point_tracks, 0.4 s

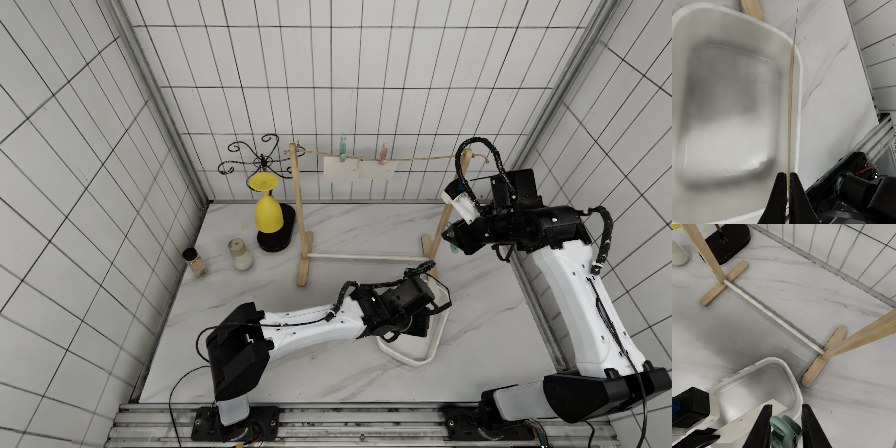R 265 21 723, -37 9 92, 82 -44 37, 20. L 205 240 768, 58 31 75, 79 -2 -61, 1. Camera 896, 0 -64 -76
0: (493.5, 229.2, 0.612)
1: (444.3, 237.0, 0.716)
2: (456.0, 229.4, 0.730)
10: (398.1, 317.1, 0.678)
11: (423.4, 322.0, 0.762)
12: (415.2, 320.6, 0.774)

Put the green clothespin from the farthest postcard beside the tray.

0: (493.5, 229.2, 0.612)
1: (445.1, 236.5, 0.717)
2: (455.2, 229.9, 0.729)
10: (392.8, 328.4, 0.730)
11: (416.6, 332.6, 0.813)
12: (409.5, 331.0, 0.826)
